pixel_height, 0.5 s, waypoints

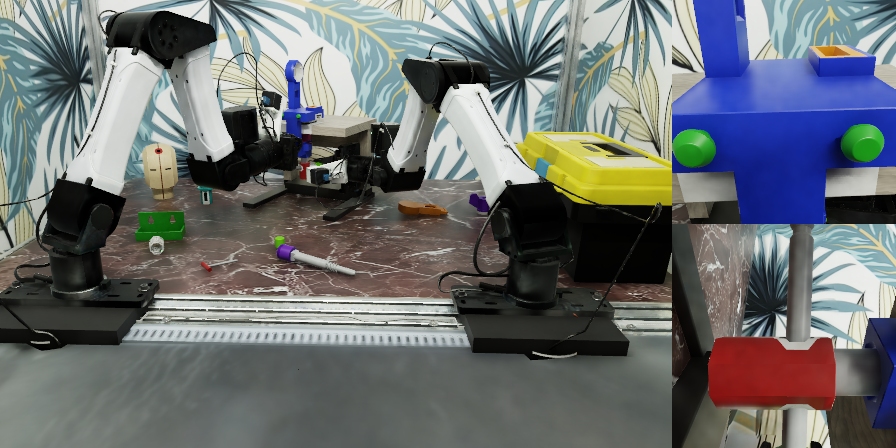R -36 268 1192, -81 5 59, -4 -100 3, 17. L -89 206 1120, 45 -5 89, 89 1 -45, 26. Camera 354, 0 32 95, 100 0 0

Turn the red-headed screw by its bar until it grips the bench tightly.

R320164088501500500515 L293143149500500500474
